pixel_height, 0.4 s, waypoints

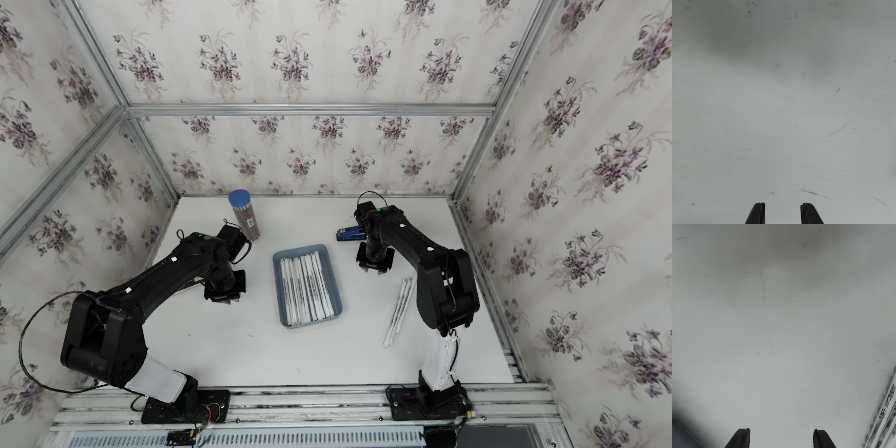R 125 776 472, 3 100 2, 96 -3 -28, 29. L -278 769 370, 0 100 -1, 97 0 23, 16. Camera 861, 1 76 65, 100 -1 0

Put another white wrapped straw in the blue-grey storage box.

R419268071510558495501 L233299092500500500501
